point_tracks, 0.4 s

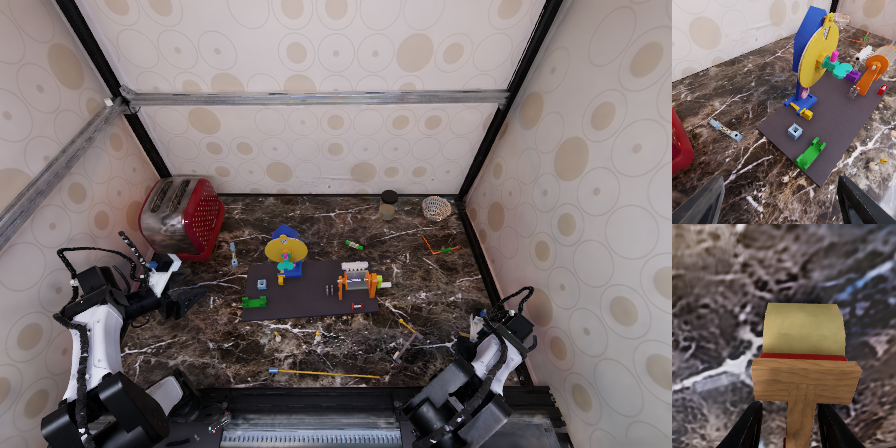R 356 360 818, 5 45 89, 96 23 -17, 39. L -363 148 756, 61 -22 76, 74 52 -43, 81. Camera 885, 0 -64 -77
0: (484.0, 353.3, 0.711)
1: (455.7, 352.9, 0.823)
2: (478.0, 359.6, 0.813)
10: (139.2, 303.1, 0.664)
11: (202.9, 295.4, 0.734)
12: (181.7, 271.1, 0.778)

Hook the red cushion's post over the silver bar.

0: (484.7, 353.0, 0.714)
1: (457.1, 352.5, 0.826)
2: (480.0, 359.5, 0.815)
10: (139.2, 303.1, 0.664)
11: (202.9, 295.6, 0.734)
12: (181.5, 271.1, 0.778)
